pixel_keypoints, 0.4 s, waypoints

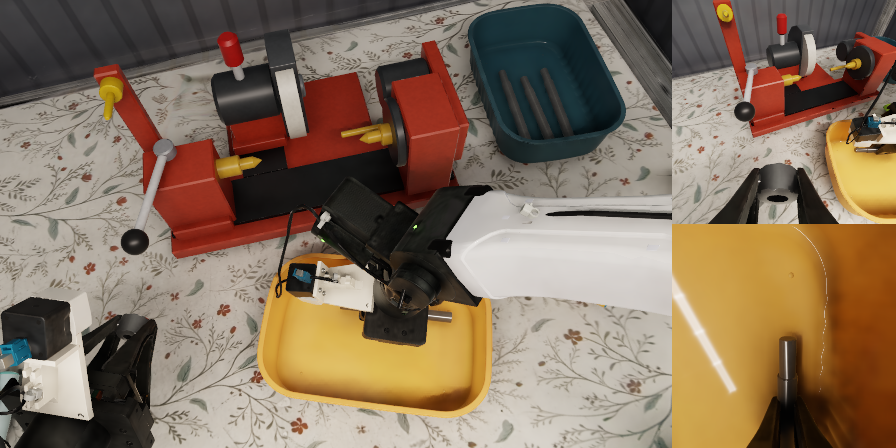R 56 100 631, -11 34 93, 14 -92 36, 12. L -180 96 464, 18 -63 75, 98 11 -14, 28. Camera 625, -8 -47 -88

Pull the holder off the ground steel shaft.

R570590500545642501548609499 L216859500315667502278660498
